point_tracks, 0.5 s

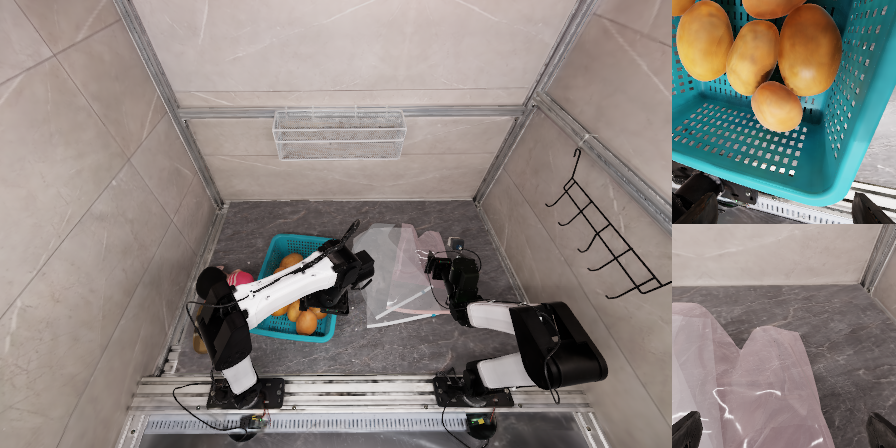R 361 104 901, 13 -51 85, 99 6 -11, 92. L -45 228 736, -26 60 76, 96 18 19, 75. Camera 879, -1 -65 -76
0: (453.7, 280.2, 0.799)
1: (427.5, 254.1, 0.908)
2: (462.7, 256.6, 0.895)
10: (330.4, 290.1, 0.645)
11: (336.4, 310.6, 0.745)
12: (302.0, 306.3, 0.727)

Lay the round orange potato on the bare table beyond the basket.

10: (317.6, 299.1, 0.699)
11: (324.8, 317.5, 0.799)
12: (292.5, 313.5, 0.781)
